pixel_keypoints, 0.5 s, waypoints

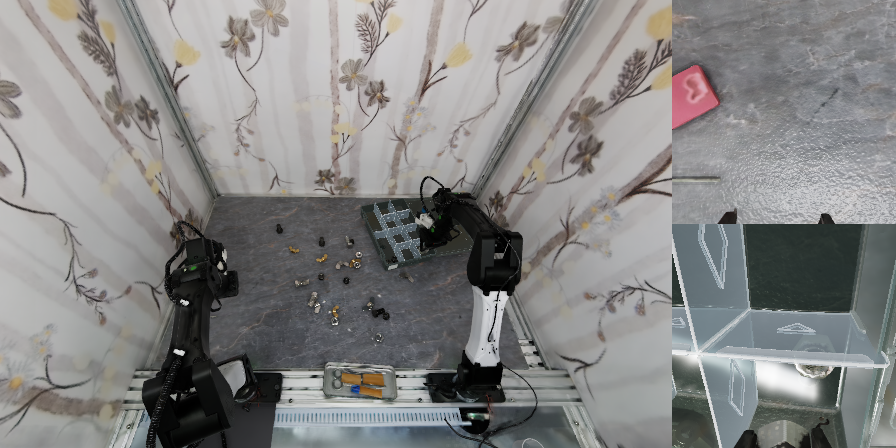R 328 88 997, -17 63 76, 95 -10 30, 24. L -321 188 806, -7 30 95, 98 -13 12, 39. Camera 884, 2 -63 -77

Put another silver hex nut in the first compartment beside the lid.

R602509517581541512594538516 L377589501404592501380597500
